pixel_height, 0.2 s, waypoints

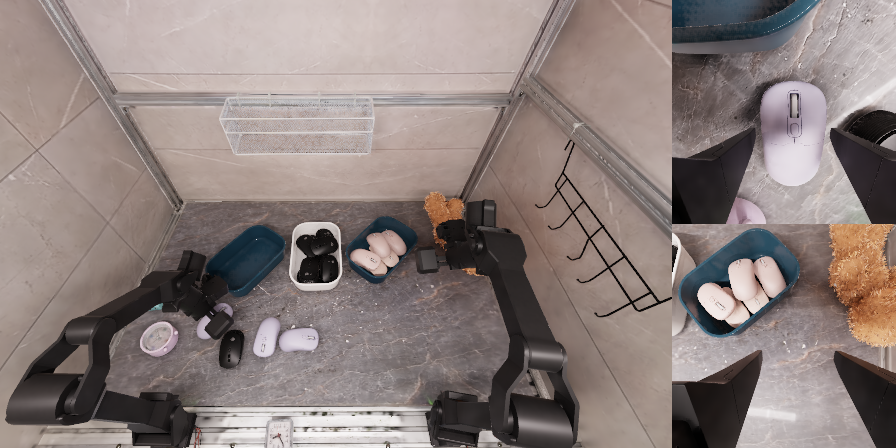R 281 608 393, -5 88 47, 99 0 11, 65. L -346 772 308, 8 99 11, 79 0 -62, 68. Camera 803, 0 76 65, 100 0 0

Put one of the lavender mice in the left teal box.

R443260195500500500501 L215317027500500500501
